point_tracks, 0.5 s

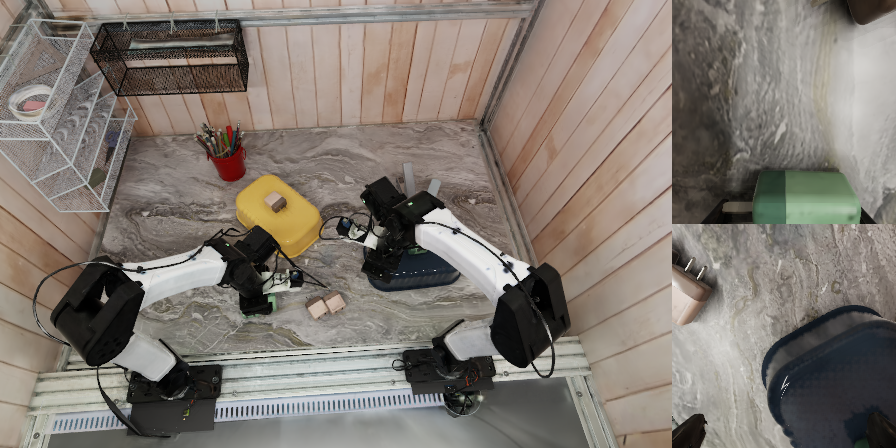R 97 77 915, -17 40 90, 37 -82 43, 92. L -171 184 981, 20 49 85, 16 84 -52, 62. Camera 948, -1 -52 -85
0: (394.4, 238.7, 0.807)
1: (370.4, 279.4, 0.891)
2: (386.4, 237.3, 0.939)
10: (247.0, 280.9, 0.879)
11: (267.0, 315.2, 0.960)
12: (264.8, 283.7, 1.002)

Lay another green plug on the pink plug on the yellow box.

0: (394.5, 238.8, 0.807)
1: (370.3, 279.6, 0.891)
2: (386.6, 237.2, 0.939)
10: (246.4, 262.0, 0.840)
11: (267.3, 290.6, 0.931)
12: (264.8, 274.7, 0.953)
